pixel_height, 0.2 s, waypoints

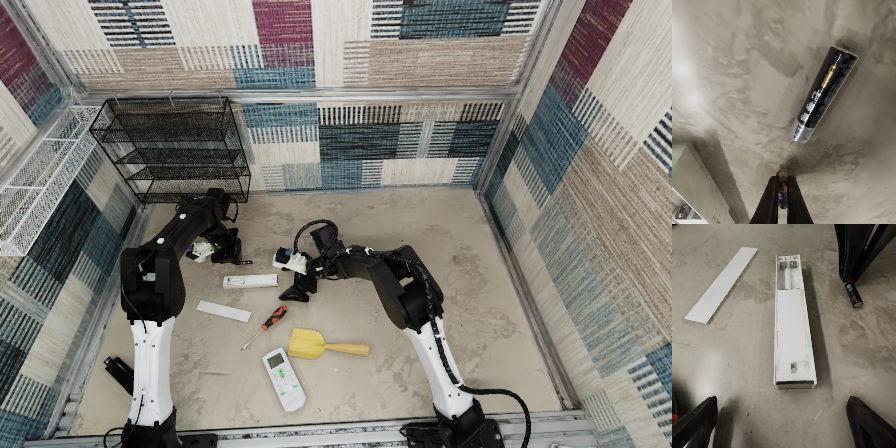R -151 876 504, -84 54 -5, -3 6 100, 92. L -296 870 573, 19 98 3, -6 -2 100, 7. Camera 891, -1 78 63, 100 1 0

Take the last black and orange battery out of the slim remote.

R285277062495503499501 L238261017499501501496
